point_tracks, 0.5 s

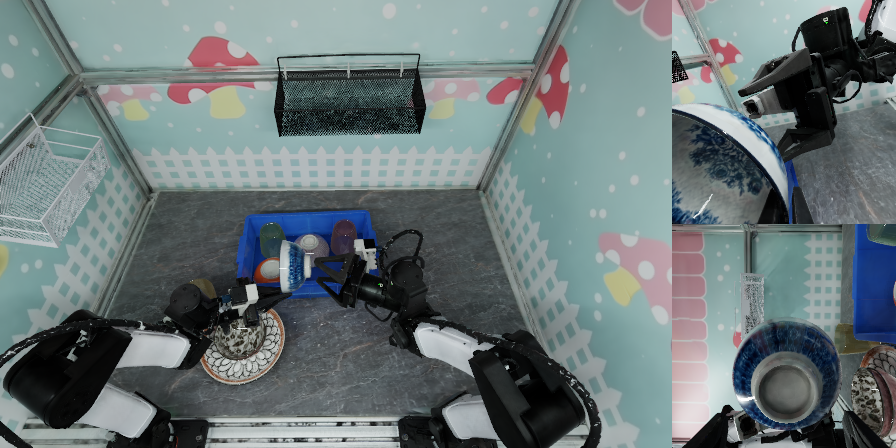R -30 103 757, -93 -29 22, 0 62 79, 75. L -108 145 751, 96 -26 8, 27 91 -31, 5. Camera 884, 0 -64 -77
0: (375.9, 290.6, 0.731)
1: (321.4, 260.2, 0.720)
2: (322.6, 283.1, 0.795)
10: (229.0, 308.2, 0.742)
11: (286.3, 298.3, 0.748)
12: (283.6, 286.9, 0.755)

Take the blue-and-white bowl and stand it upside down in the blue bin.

0: (367.1, 285.4, 0.736)
1: (312.9, 254.8, 0.727)
2: (315.3, 278.7, 0.801)
10: (229.1, 308.3, 0.742)
11: (286.1, 297.4, 0.750)
12: (284.0, 288.2, 0.756)
